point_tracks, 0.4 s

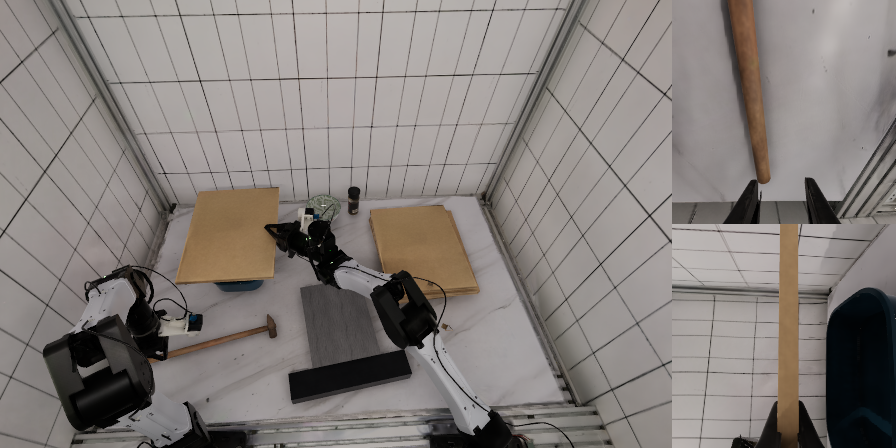R -188 15 991, -88 -36 32, 2 63 78, 10. L -419 306 846, 4 75 66, 28 63 -73, 31. Camera 919, 0 -65 -76
0: (305.7, 245.3, 0.953)
1: (268.9, 225.8, 0.979)
2: (270.7, 232.4, 1.003)
10: (142.7, 322.4, 0.767)
11: (161.9, 359.9, 0.827)
12: (163.7, 341.2, 0.865)

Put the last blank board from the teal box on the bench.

0: (320.4, 245.9, 0.933)
1: (281.8, 226.5, 0.955)
2: (282.5, 230.8, 0.971)
10: (142.5, 322.5, 0.767)
11: (161.8, 360.2, 0.827)
12: (163.6, 341.2, 0.865)
